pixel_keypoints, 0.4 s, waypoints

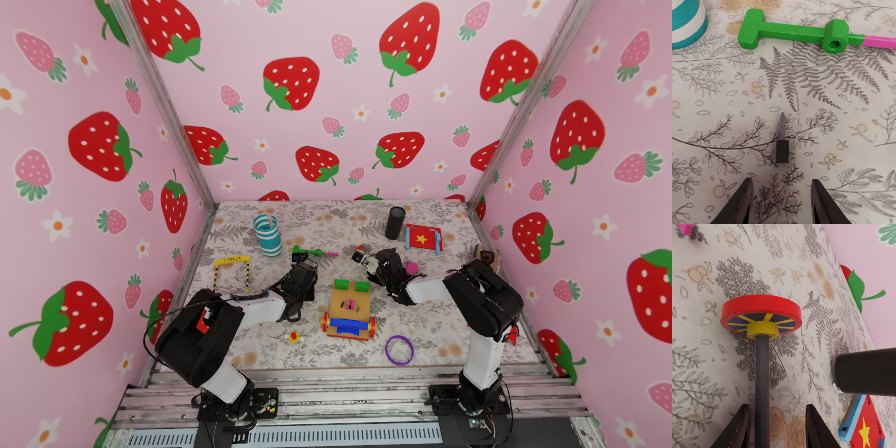R 142 131 982, -17 -26 95, 50 -85 -15, 38. L -119 202 922, -1 -3 100, 100 -2 1, 38. Camera 863, 1 -67 -74

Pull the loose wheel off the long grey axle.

R551575500534565501544541499 L460604500475589500455589500
